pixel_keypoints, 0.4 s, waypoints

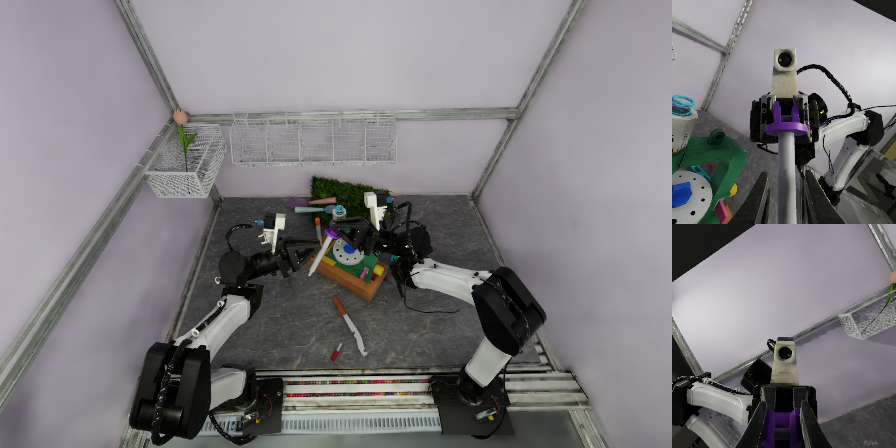R 1 6 661, -92 -28 -27, -15 -37 92, 22. L -53 54 672, 95 -32 1, 13 36 -92, 23. Camera 888, 0 -63 -78

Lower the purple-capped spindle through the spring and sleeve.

R544523500501505515500501485 L427563502474545508473535497
